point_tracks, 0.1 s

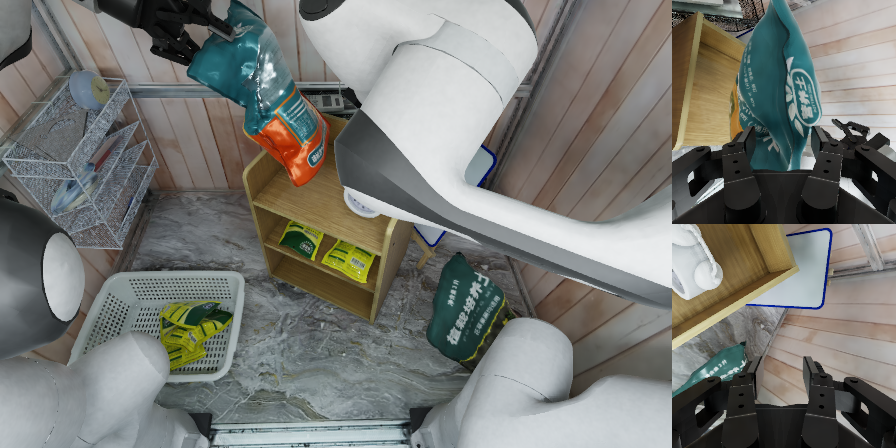R 158 -116 542, 49 20 85, 65 -73 -21, 36. L -183 -276 559, 83 35 43, 54 -38 -75, 49. Camera 890, 0 -63 -78
0: (417.0, 109.9, 0.440)
1: (427.8, 161.4, 0.548)
2: (454.3, 132.6, 0.536)
10: (135.7, -1.1, 0.508)
11: (225.3, 28.8, 0.533)
12: (212.0, 62.4, 0.585)

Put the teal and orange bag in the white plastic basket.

0: (417.0, 109.8, 0.440)
1: (427.8, 161.3, 0.548)
2: (454.2, 132.5, 0.536)
10: (134.7, -1.5, 0.507)
11: (220.4, 39.1, 0.547)
12: (214.8, 53.4, 0.569)
